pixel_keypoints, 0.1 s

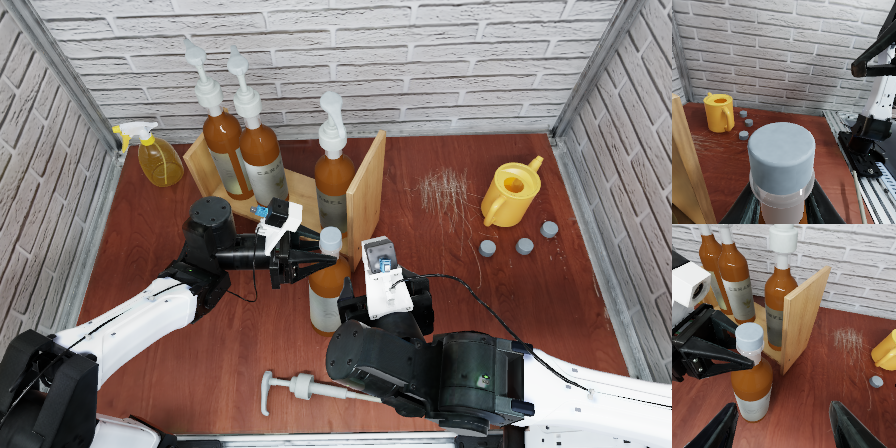R 53 77 610, -18 -53 83, 97 -24 6, 64. L -13 44 714, 100 0 5, 3 79 -62, 29. Camera 892, -3 -52 -86

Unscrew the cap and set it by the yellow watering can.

R534684501493588504549577499 L419554510493566511493549484
